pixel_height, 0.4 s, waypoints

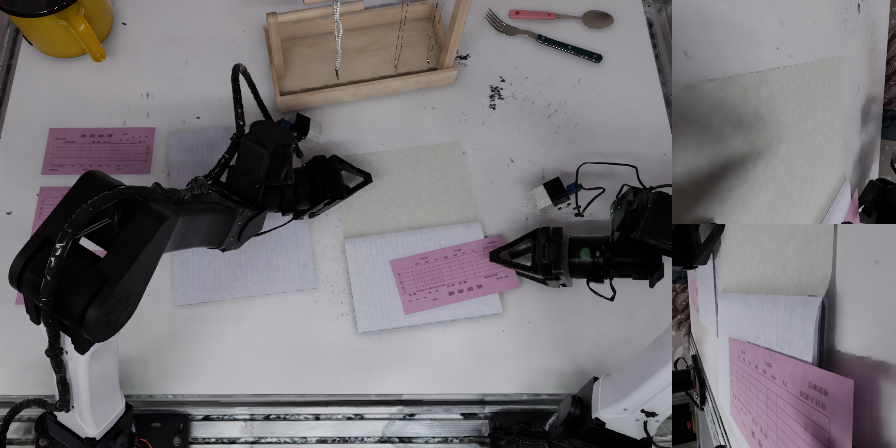R 237 821 250, -89 44 12, 45 89 6, 49. L 21 820 368, 81 50 29, 52 -85 0, 49. Camera 852, -1 94 35, 100 1 0

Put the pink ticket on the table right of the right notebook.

R506261030500498498458 L349198004492498507501
